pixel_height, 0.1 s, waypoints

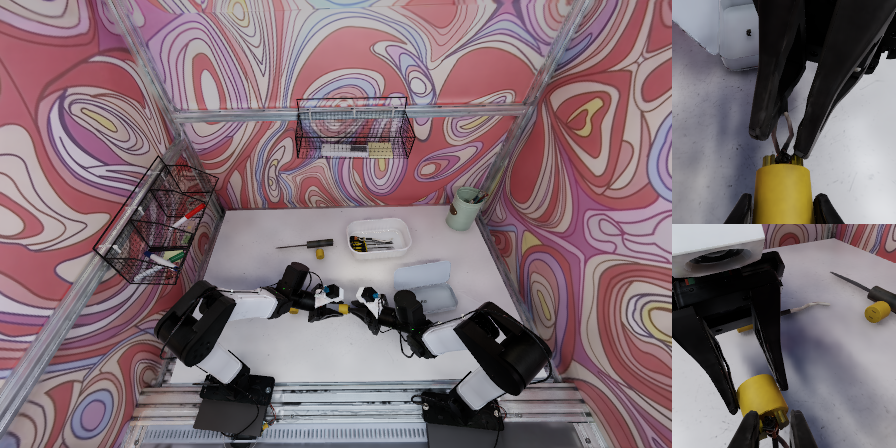R 33 802 362, -86 30 42, 44 1 90, 17. L -13 820 366, 87 49 0, -3 5 -100, 31. Camera 897, -2 75 66, 100 3 0

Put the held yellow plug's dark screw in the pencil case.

R354307098502500502501 L339308078501499500469
